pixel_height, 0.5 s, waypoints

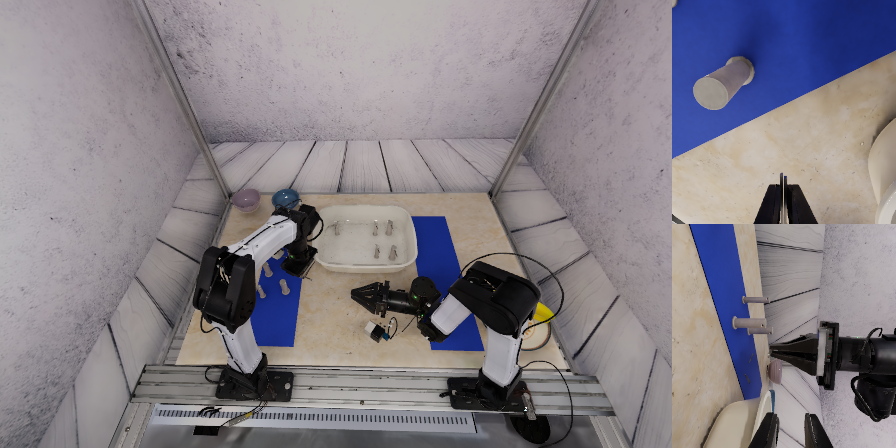R 30 735 371, -98 3 21, -3 -100 2, 14. L -131 764 458, 0 100 -3, 50 2 87, 4. Camera 862, -3 76 65, 100 4 0

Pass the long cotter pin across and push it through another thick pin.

R344292127500499500501 L309283134502467500496
